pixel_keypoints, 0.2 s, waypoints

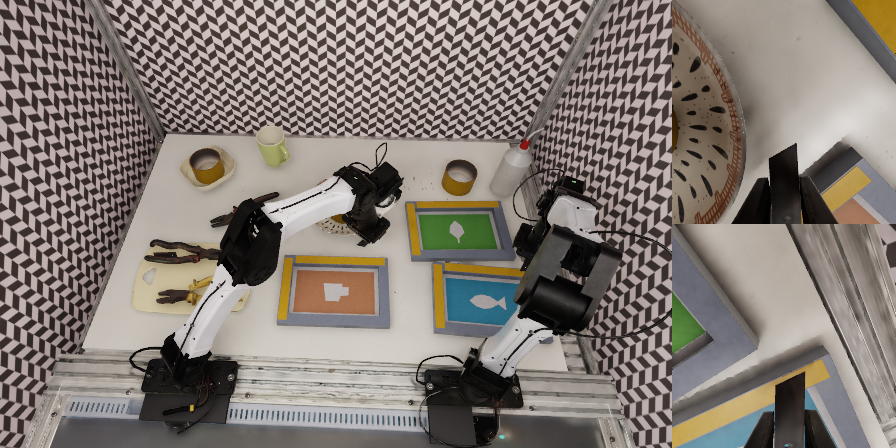R 461 84 957, 13 49 86, 85 39 -35, 17. L 85 28 1020, 19 42 89, 72 56 -42, 17. Camera 926, -1 -55 -84

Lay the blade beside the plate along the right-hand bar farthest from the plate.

R727528475702555479715561484 L542484494549519499539509494
